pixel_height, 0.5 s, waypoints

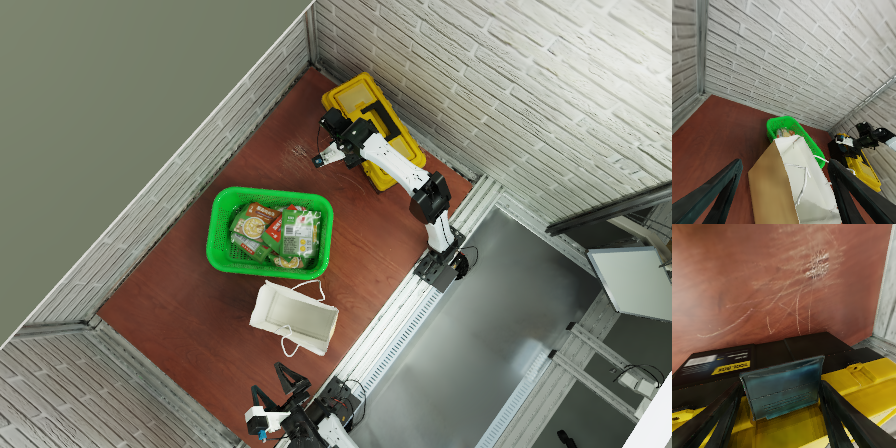R 31 1289 467, -7 97 25, -48 -25 84, 76. L -156 1051 -174, -60 21 77, 63 -47 62, 88. Camera 1443, 0 98 17, 100 0 0

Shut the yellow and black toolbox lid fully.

R347148152499500499470 L268380393
